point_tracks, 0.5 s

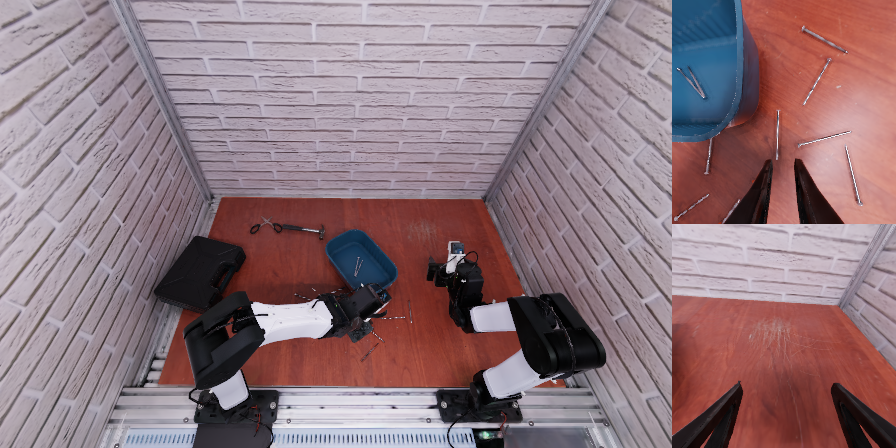R 353 117 934, 8 -49 87, 100 -1 -10, 89. L 70 274 848, 30 27 91, 53 75 -40, 22. Camera 882, 1 -64 -77
0: (457.2, 286.0, 0.830)
1: (429.1, 260.8, 0.939)
2: (464.3, 260.7, 0.929)
10: (349.4, 319.6, 0.739)
11: (364.3, 324.9, 0.840)
12: (356.2, 312.2, 0.857)

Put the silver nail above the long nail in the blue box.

10: (354.2, 316.6, 0.768)
11: (365.3, 321.9, 0.872)
12: (358.0, 309.5, 0.887)
